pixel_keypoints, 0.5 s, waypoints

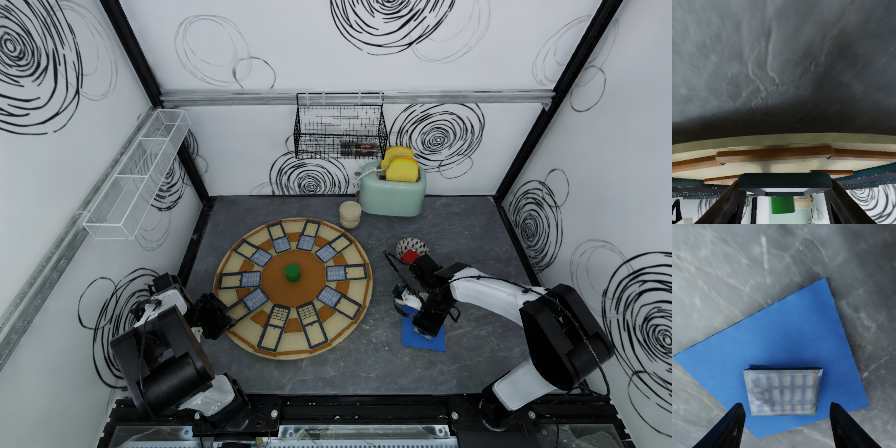R 258 279 873, 1 64 77, 58 -63 52, 63. L -304 260 872, 35 28 89, -65 -61 45, 54. Camera 885, 0 -64 -77

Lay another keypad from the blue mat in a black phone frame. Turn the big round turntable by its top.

R601619499583668495598629501 L361636500388625497398650503
